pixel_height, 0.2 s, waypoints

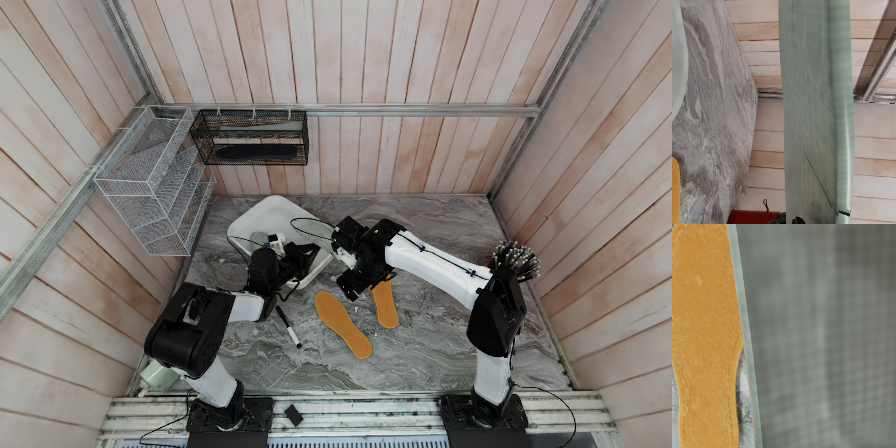R 63 743 400, -9 99 11, 76 0 65, 92. L -61 723 510, 67 12 73, 7 -99 10, 5. Camera 892, 0 77 64, 100 0 0

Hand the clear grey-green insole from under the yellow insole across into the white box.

R358287153505503504501 L312246150490503509495
